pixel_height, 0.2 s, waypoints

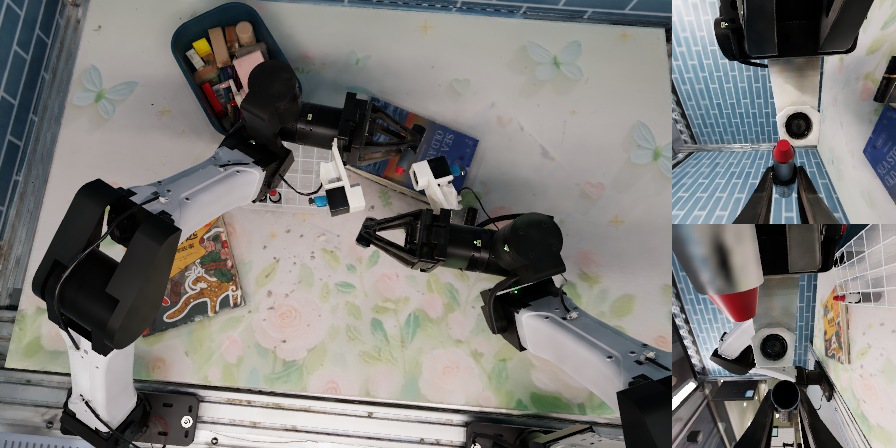R 45 570 122, -99 0 17, 0 100 -2, 19. L 94 559 241, 98 -1 -20, 1 100 2, 20. Camera 750, 0 97 23, 100 0 0

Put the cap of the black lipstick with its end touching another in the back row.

R371236183502498501495 L406140186499498500495
